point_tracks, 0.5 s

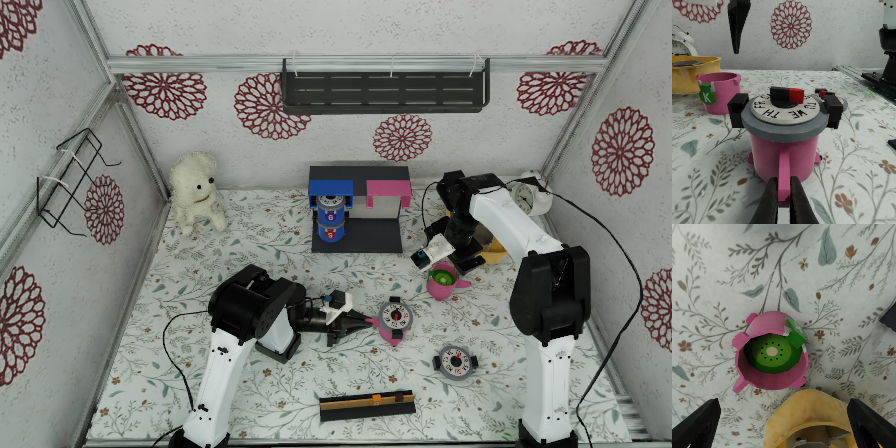R 267 84 953, 0 62 79, -49 -69 54, 94. L 69 228 929, 100 6 5, -2 76 -65, 7. Camera 897, 0 -64 -77
0: (460.6, 228.7, 0.858)
1: (464.1, 277.6, 0.922)
2: (433.5, 242.2, 0.984)
10: (314.1, 319.8, 0.924)
11: (366.0, 327.8, 0.920)
12: (365.7, 317.1, 0.938)

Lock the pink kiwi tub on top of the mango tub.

0: (458.9, 233.5, 0.867)
1: (464.1, 281.9, 0.929)
2: (431.4, 247.9, 0.991)
10: (314.1, 319.8, 0.924)
11: (366.0, 326.4, 0.923)
12: (365.7, 318.4, 0.936)
